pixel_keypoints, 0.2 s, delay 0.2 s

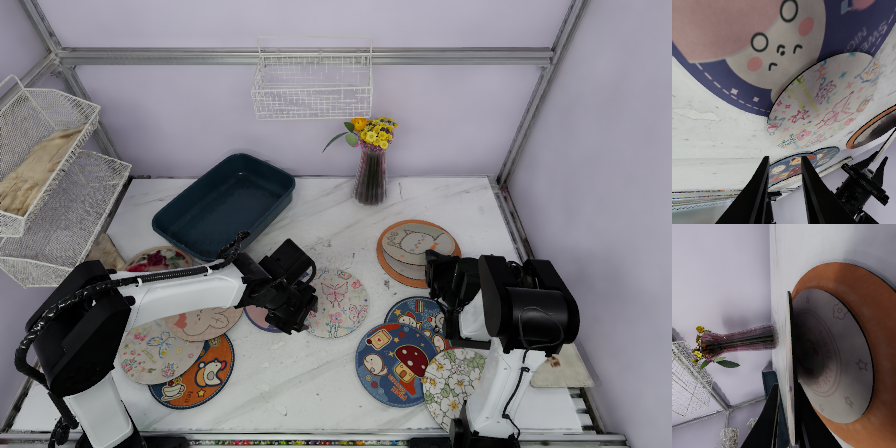R 225 78 929, -19 -51 84, 7 84 53, 14. L -59 199 834, 38 48 79, 48 -83 28, 30. Camera 824, 0 -64 -76

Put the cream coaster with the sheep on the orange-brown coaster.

R615593504593548520593574515 L445617504478630505465665500
